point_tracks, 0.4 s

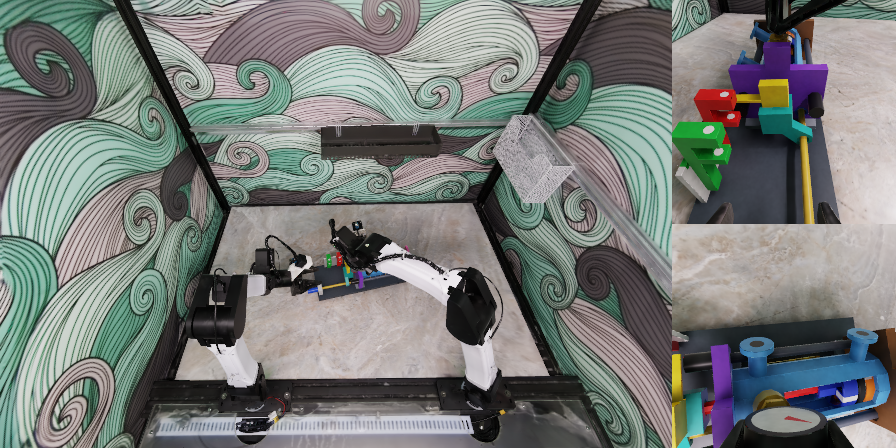R 104 109 894, 19 8 98, 95 -25 -16, 41. L -65 176 917, 93 0 37, 24 75 -61, 48. Camera 905, -2 -64 -77
0: (364.4, 258.9, 0.776)
1: (358.5, 259.2, 0.899)
2: (376.6, 254.9, 0.889)
10: (281.1, 278.7, 0.874)
11: (318.8, 285.1, 0.896)
12: (314.8, 267.5, 0.938)

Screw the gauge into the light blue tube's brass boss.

0: (361.5, 257.8, 0.779)
1: (358.9, 258.2, 0.901)
2: (375.7, 255.7, 0.888)
10: (281.0, 278.7, 0.873)
11: (318.8, 285.1, 0.896)
12: (314.7, 267.5, 0.938)
